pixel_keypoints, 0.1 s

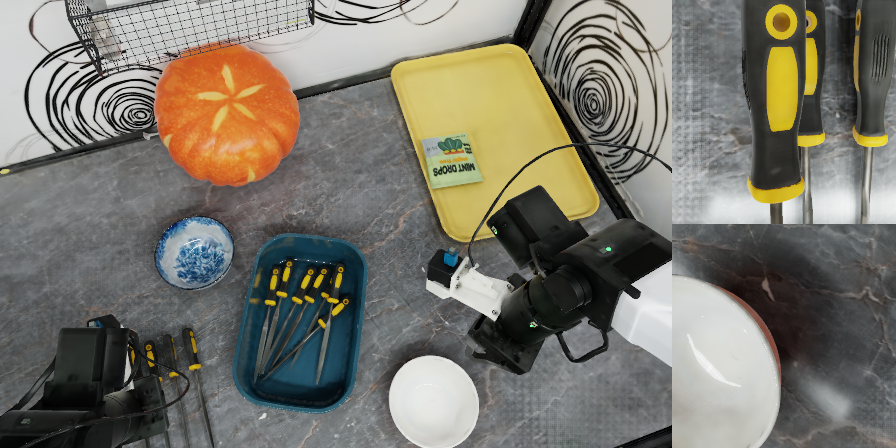R 179 149 629, -28 50 82, 58 -59 57, 25. L -256 237 661, -8 21 97, 96 -26 14, 4. Camera 754, 0 -43 -90

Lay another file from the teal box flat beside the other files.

R702626500635701498652658502 L269800518309768516295775517
